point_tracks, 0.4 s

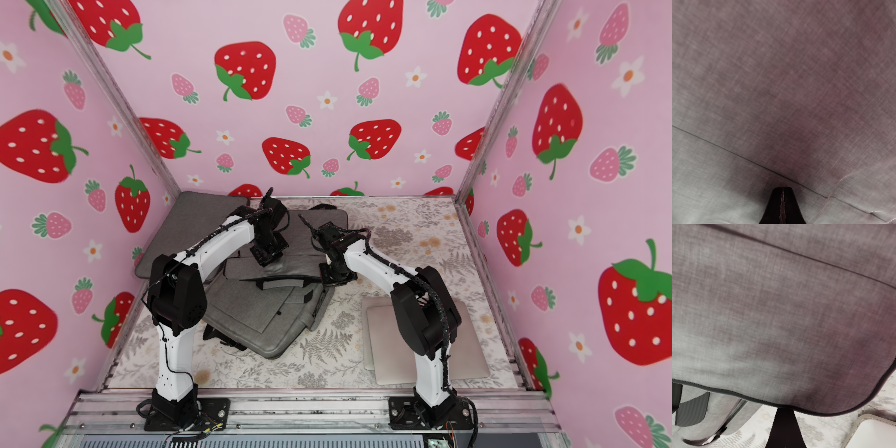R -7 178 894, -16 51 84, 96 -11 25, 0. L -193 113 938, 7 51 85, 80 -54 26, 0. Camera 879, -2 -63 -78
0: (340.4, 266.8, 0.793)
1: (330.4, 282.4, 0.892)
2: (336.7, 281.3, 0.897)
10: (265.8, 241.9, 0.836)
11: (278.8, 257.2, 0.941)
12: (273.6, 260.8, 0.936)

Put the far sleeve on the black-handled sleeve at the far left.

0: (342.3, 248.9, 0.832)
1: (333.5, 263.9, 0.935)
2: (339.6, 263.3, 0.939)
10: (265.9, 245.5, 0.840)
11: (278.0, 262.8, 0.941)
12: (272.7, 266.3, 0.935)
